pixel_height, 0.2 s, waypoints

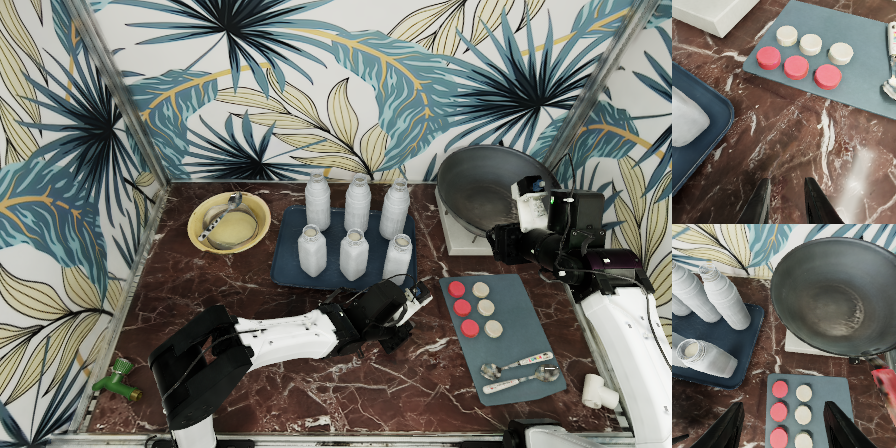R 332 596 440, -11 67 73, 99 0 14, 58. L 158 788 347, 64 68 37, 49 1 -87, 26. Camera 884, 1 79 61, 100 -1 0

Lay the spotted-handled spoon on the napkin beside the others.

R506233288499501500501 L385313109502497498501
